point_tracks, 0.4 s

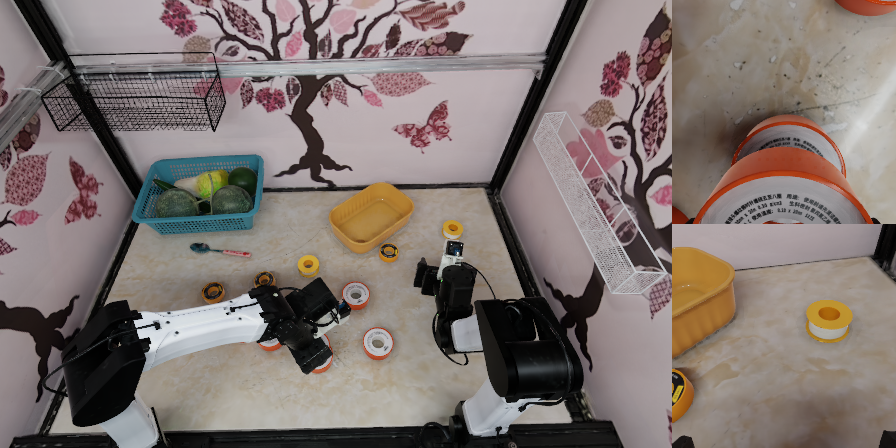R 262 100 928, 12 -49 86, 99 12 -7, 88. L -52 271 820, 22 52 83, 55 64 -54, 68. Camera 875, -2 -64 -76
0: (448.0, 296.1, 0.824)
1: (419.5, 261.5, 0.932)
2: (463.6, 267.0, 0.924)
10: (295.4, 332.2, 0.721)
11: (322.8, 364.4, 0.796)
12: (302.3, 331.6, 0.844)

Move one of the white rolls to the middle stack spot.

10: (295.6, 333.2, 0.722)
11: (321.9, 364.3, 0.799)
12: (303.1, 333.9, 0.844)
